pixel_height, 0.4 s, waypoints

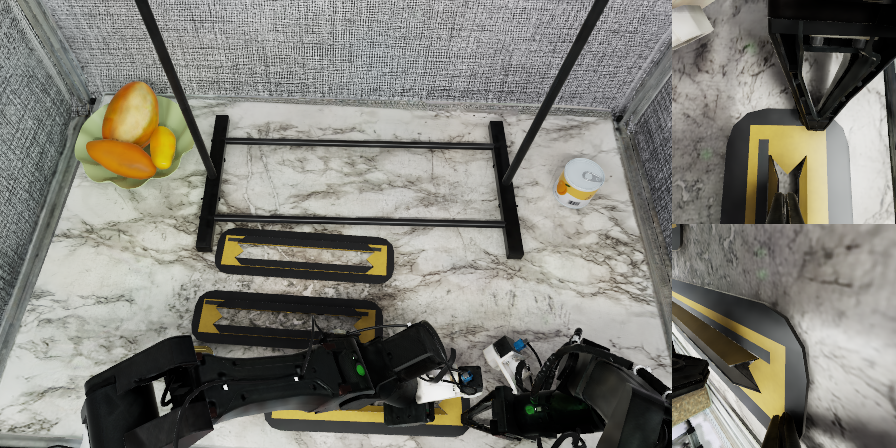R 210 880 159, -72 69 6, 69 72 -3, 0. L 147 855 184, 59 81 0, -1 0 -100, 0. Camera 893, 0 87 50, 100 0 0

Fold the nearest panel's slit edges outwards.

R474419003502496491500 L437398043500502495500
